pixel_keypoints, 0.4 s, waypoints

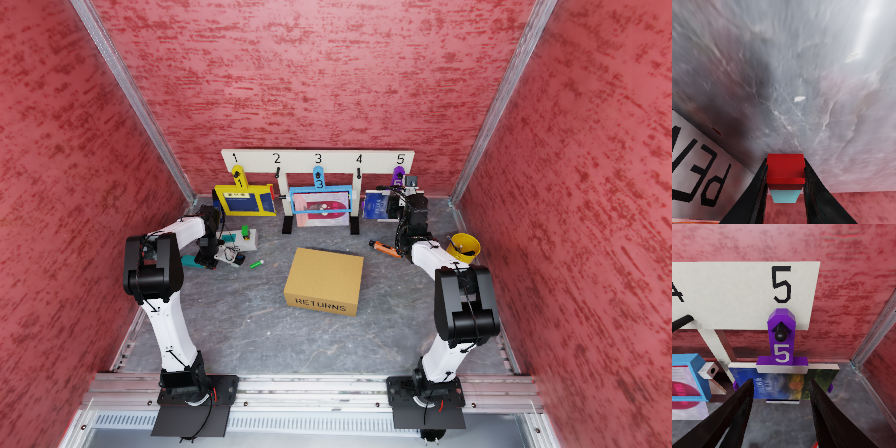R 212 -96 907, 1 -65 76, 100 1 0, 54. L -444 141 1001, -23 59 77, -13 77 -62, 33. Camera 881, 0 -63 -77

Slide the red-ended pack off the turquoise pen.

R571492505551457505577457505 L371526475374558487376550466
